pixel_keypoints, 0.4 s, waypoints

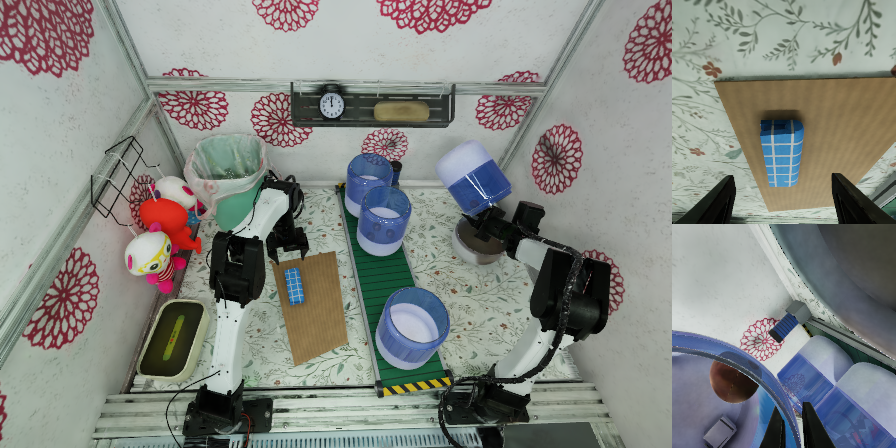R 406 -32 971, -47 -41 78, -44 88 20, 11. L -138 103 942, 3 77 64, 97 -17 15, 69. Camera 888, 2 -62 -78

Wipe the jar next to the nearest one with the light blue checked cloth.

R674512490635480469632488468 L449506500470547501437555499
